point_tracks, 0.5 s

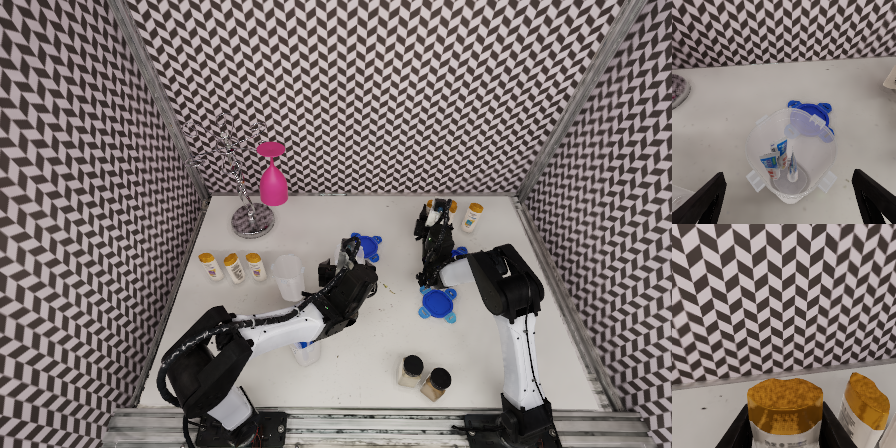R 299 -46 1027, 18 -76 62, 98 13 -13, 41. L 30 104 863, 6 -44 90, 100 4 -5, 93. Camera 887, -2 -63 -78
0: (432.6, 239.9, 0.952)
1: (422.5, 208.0, 1.031)
2: (442.6, 210.4, 1.023)
10: (345.9, 292.6, 0.756)
11: (369.1, 264.8, 0.861)
12: (325.8, 262.8, 0.866)

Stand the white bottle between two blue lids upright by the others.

0: (431.9, 241.9, 0.960)
1: (422.6, 209.7, 1.036)
2: (441.4, 212.0, 1.029)
10: (347.0, 289.1, 0.763)
11: (371.3, 261.5, 0.865)
12: (328.0, 259.1, 0.873)
